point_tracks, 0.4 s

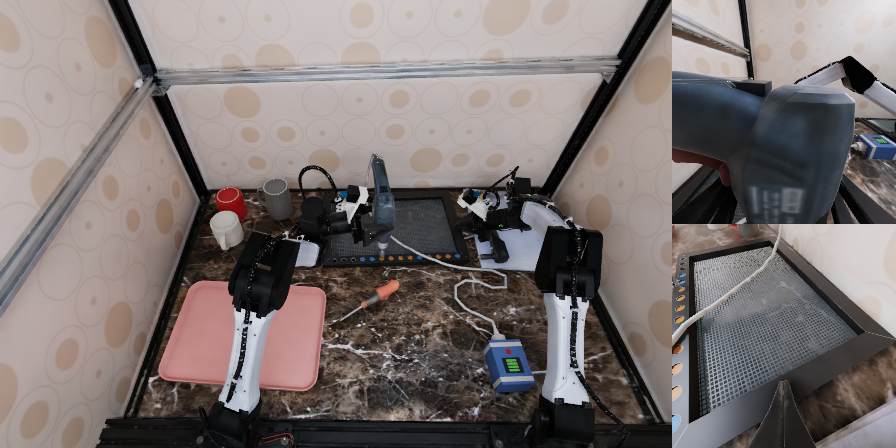R 369 4 1092, -72 14 68, 42 -69 59, 0. L 123 -21 914, 99 -17 -3, 11 77 -63, 77. Camera 877, -3 -65 -76
0: (499.9, 219.3, 1.011)
1: (458.1, 227.7, 1.087)
2: (459.6, 223.0, 1.098)
10: (337.7, 223.5, 0.917)
11: (388.7, 230.6, 0.883)
12: (381.2, 201.7, 0.944)

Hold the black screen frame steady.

0: (498.9, 221.9, 1.016)
1: (458.0, 231.0, 1.093)
2: (459.5, 226.4, 1.105)
10: (338.4, 227.7, 0.931)
11: (387.0, 228.4, 0.911)
12: (382.6, 212.3, 0.948)
